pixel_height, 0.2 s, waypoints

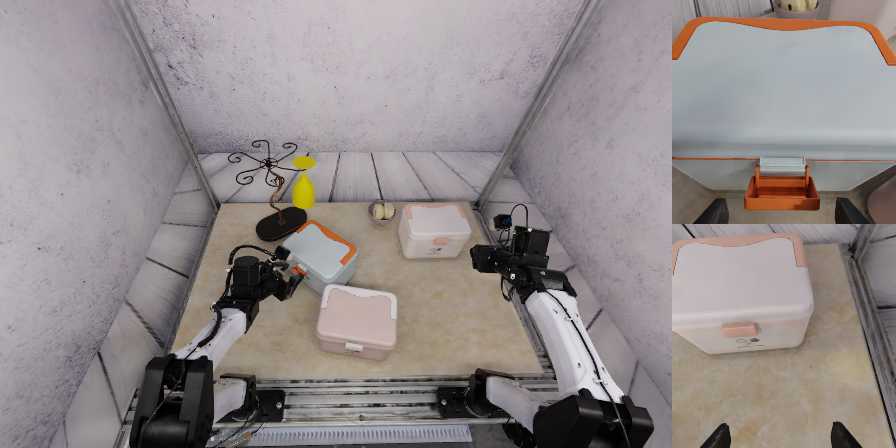R 421 655 456, 4 65 76, 100 0 -5, 58. L -126 752 447, 55 47 69, 79 -3 -61, 58. Camera 900, 1 76 65, 100 -1 0

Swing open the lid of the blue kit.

R484252245500500500501 L292275143475499520501
